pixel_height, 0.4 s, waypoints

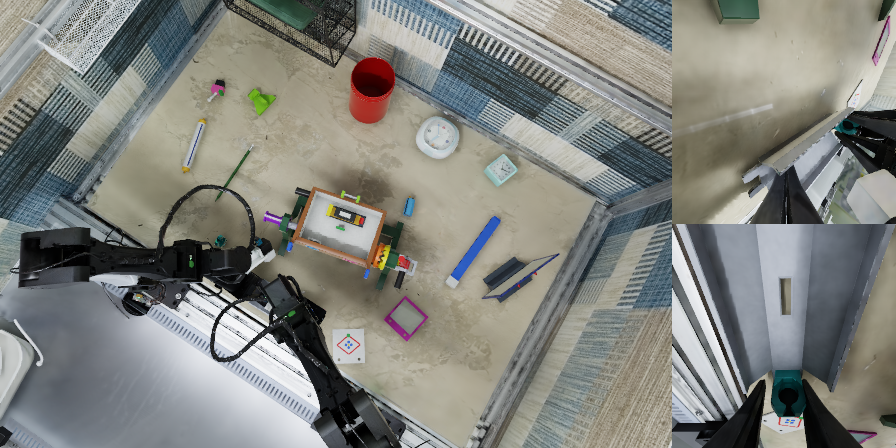R -69 1163 -23, 2 100 -2, 53 0 85, 38. L -177 1170 45, 56 75 -34, 64 -66 -39, 0. Camera 1189, 0 98 18, 100 0 0

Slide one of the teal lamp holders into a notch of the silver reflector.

R304321028502499503499
